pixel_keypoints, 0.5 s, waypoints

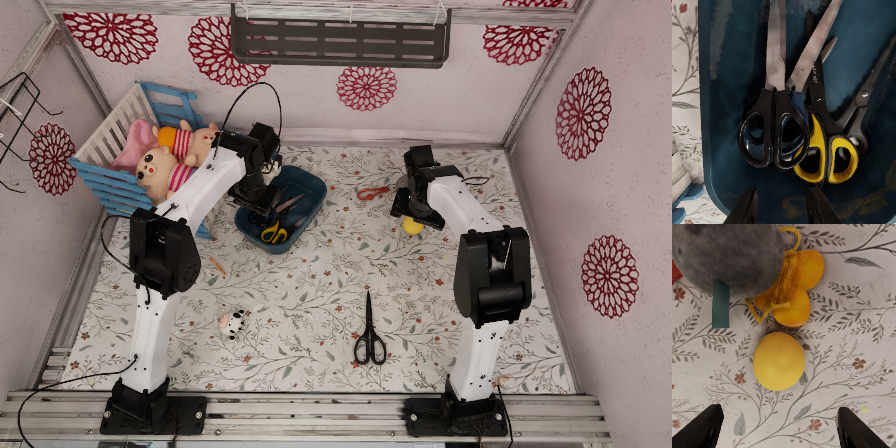R 202 -20 1002, 9 25 96, 94 30 -17, 79. L -188 -37 987, -2 44 90, 92 37 -16, 31. Camera 918, 2 -53 -85

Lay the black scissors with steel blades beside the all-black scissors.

R586466500563481499599496501 L412432510433478507413465511
